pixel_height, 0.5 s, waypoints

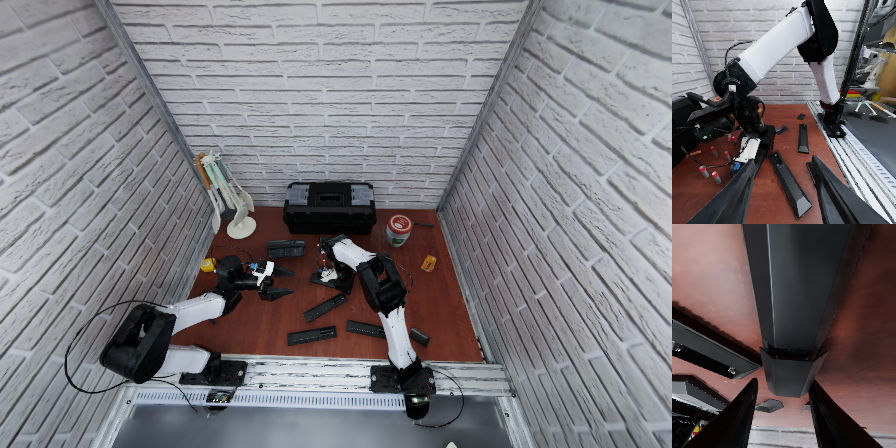R 48 908 420, 22 97 -14, 26 7 96, 52. L -153 724 351, 100 4 0, 0 -1 -100, 60. Camera 932, 0 77 64, 100 1 0

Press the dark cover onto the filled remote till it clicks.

R347281056512501511502 L290282207500500500499
